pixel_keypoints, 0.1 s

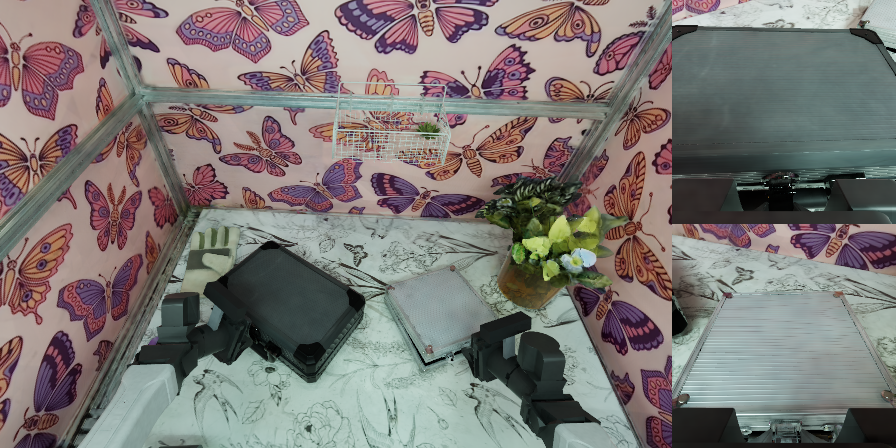R 296 282 780, -29 -25 92, 95 -23 23, 22. L -201 256 775, 50 0 87, 78 44 -45, 19. Camera 822, 2 -69 -72

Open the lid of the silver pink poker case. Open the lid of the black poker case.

R673744499629689502637685495 L360694475409672486403663475
